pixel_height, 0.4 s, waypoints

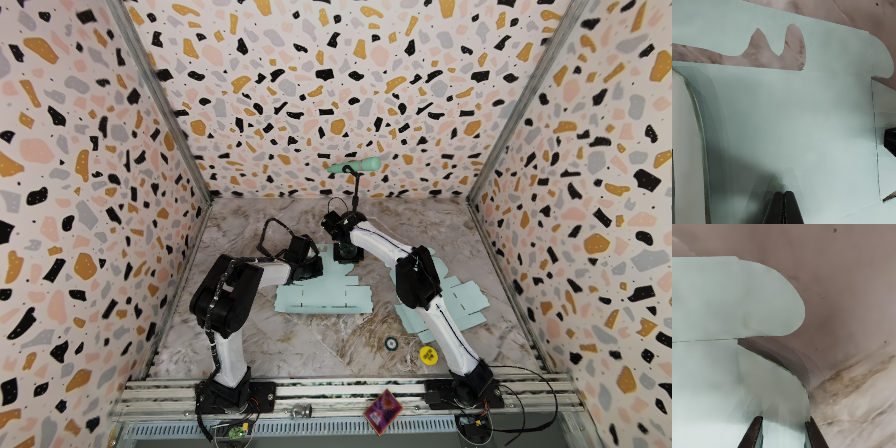R 67 847 546, 11 98 17, 99 -10 -3, 23. L -45 852 516, 41 78 47, 89 -45 -4, 0. Camera 868, 2 76 65, 100 -2 0

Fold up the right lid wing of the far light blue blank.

R344260028503498497477 L317271007496499500500
